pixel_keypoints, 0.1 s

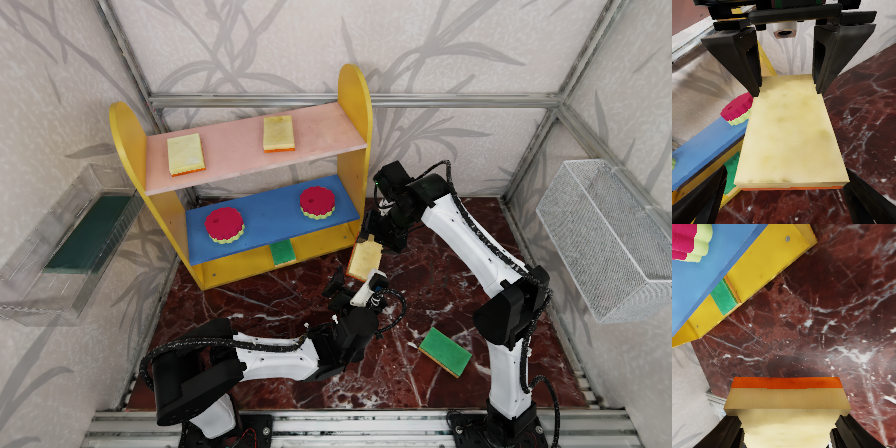R 85 51 818, -40 48 78, 89 41 20, 58. L 48 132 789, 11 -67 74, 87 43 25, 93. Camera 879, 0 -64 -77

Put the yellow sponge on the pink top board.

R560496500522523502545538498 L519640497546588494503559496
